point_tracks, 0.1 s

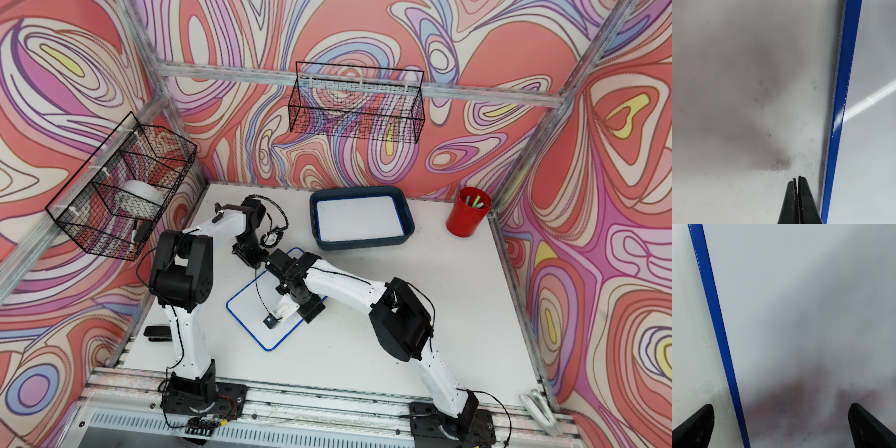R -106 234 893, -13 53 84, -71 -64 29, 90. L -255 132 978, -3 63 78, 73 55 -41, 0. Camera 881, 3 -63 -78
0: (301.2, 289.9, 0.793)
1: (312.5, 318.0, 0.877)
2: (287.0, 291.1, 0.909)
10: (249.1, 243.7, 0.885)
11: (258.1, 267.3, 0.974)
12: (254.2, 263.6, 0.982)

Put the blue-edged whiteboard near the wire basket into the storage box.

0: (301.9, 290.8, 0.792)
1: (313.2, 318.7, 0.877)
2: (287.5, 291.5, 0.908)
